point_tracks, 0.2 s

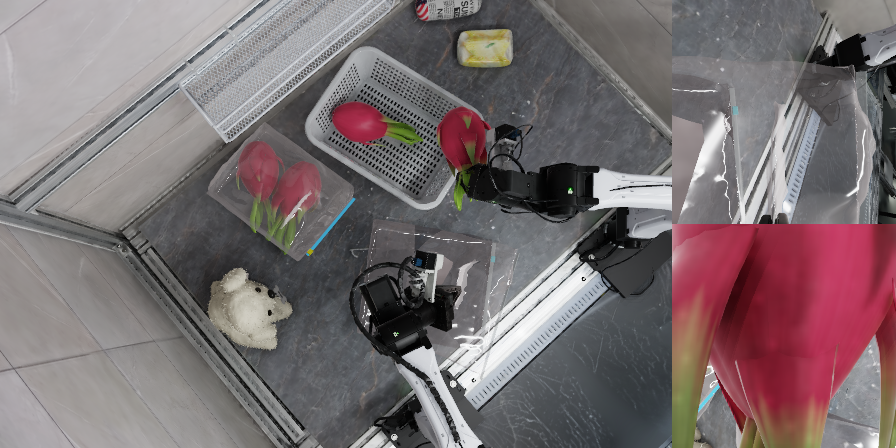R 261 -92 1152, -47 -24 85, 85 15 51, 19. L 234 133 1128, 75 -32 57, 64 15 -76, 2. Camera 1351, 0 -14 -99
0: (508.9, 189.5, 1.051)
1: (458.5, 176.5, 1.143)
2: (472.5, 180.2, 1.162)
10: (413.8, 316.6, 1.059)
11: (459.5, 292.7, 1.119)
12: (450.5, 290.0, 1.136)

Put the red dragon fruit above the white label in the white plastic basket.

0: (496.5, 181.9, 1.063)
1: (447.4, 173.0, 1.157)
2: (458.4, 176.7, 1.173)
10: (432.3, 314.5, 1.069)
11: (473.4, 294.0, 1.139)
12: (464.9, 291.0, 1.152)
